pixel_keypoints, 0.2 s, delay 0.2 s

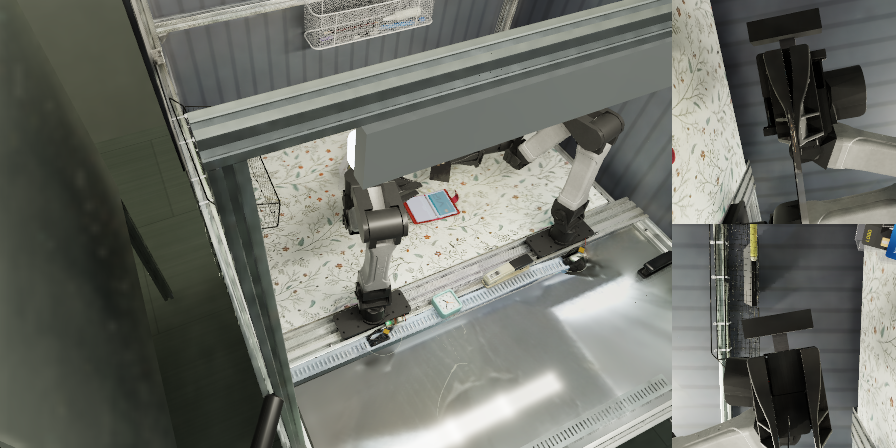R 331 -175 1368, -98 18 -13, 1 61 79, 0. L 217 -93 1317, 85 -40 34, 12 -49 -86, 34. Camera 1173, 0 -60 -80

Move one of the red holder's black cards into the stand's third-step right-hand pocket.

R657398498619405498617412498 L547475494583433496580456497
